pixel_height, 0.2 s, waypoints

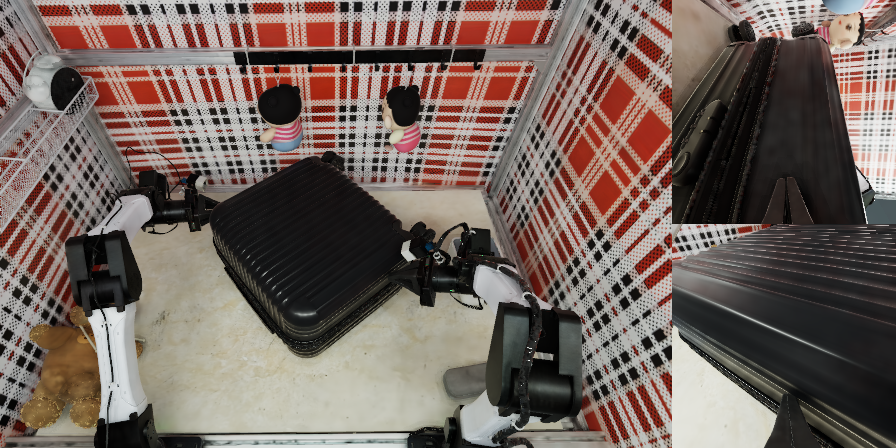R 123 718 440, -90 35 25, 29 6 96, 0. L -290 723 649, 97 15 21, 17 -98 -6, 0. Camera 885, 0 77 64, 100 1 0

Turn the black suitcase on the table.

R399266173509501497500 L235224161491510497500
